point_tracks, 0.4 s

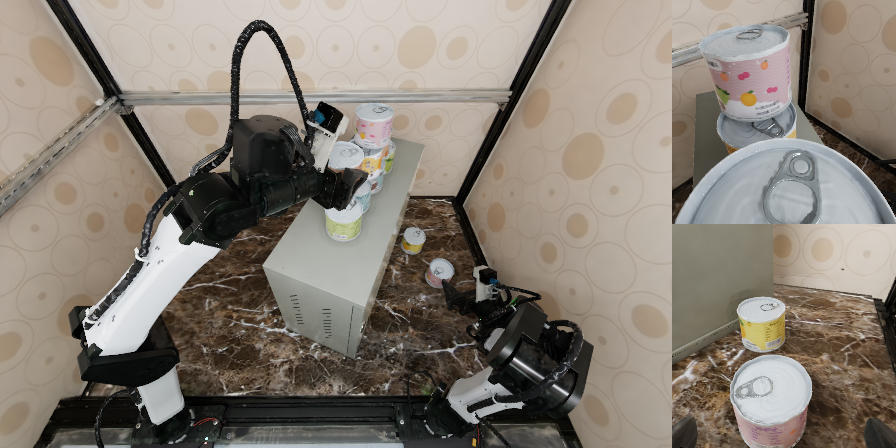R 359 162 781, -26 -58 77, 97 -20 17, 97. L 16 -103 493, 66 -35 67, 73 53 -43, 74. Camera 799, 0 -64 -77
0: (489.6, 315.3, 0.688)
1: (442.5, 285.1, 0.771)
2: (478.4, 275.6, 0.791)
10: (294.7, 184.1, 0.413)
11: (364.7, 179.3, 0.473)
12: (326.3, 156.3, 0.513)

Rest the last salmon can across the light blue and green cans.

0: (487.1, 318.2, 0.691)
1: (439.8, 288.3, 0.772)
2: (475.2, 278.5, 0.795)
10: (304.9, 186.4, 0.423)
11: (368.3, 180.3, 0.487)
12: (336.5, 161.7, 0.522)
